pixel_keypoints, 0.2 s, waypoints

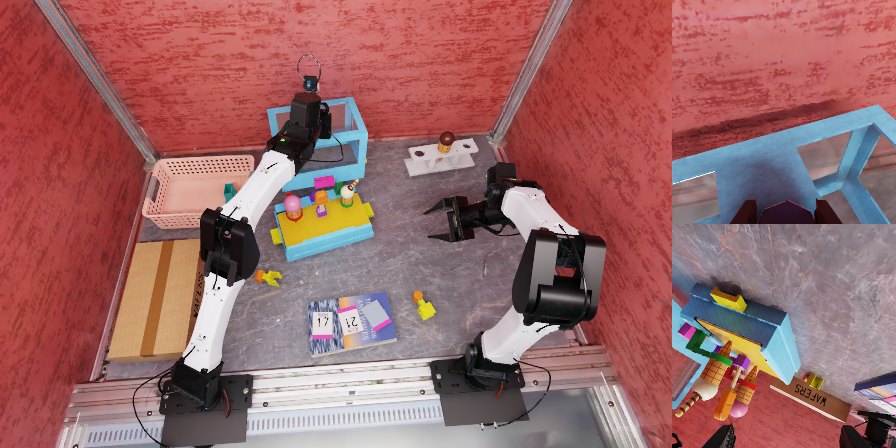R 236 2 887, -72 18 67, 15 98 -10, 51. L -54 -296 953, 11 -60 79, 99 9 -7, 28. Camera 887, -2 -53 -85

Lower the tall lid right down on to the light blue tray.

R642486500592478500597524499 L471352475483321473475320471
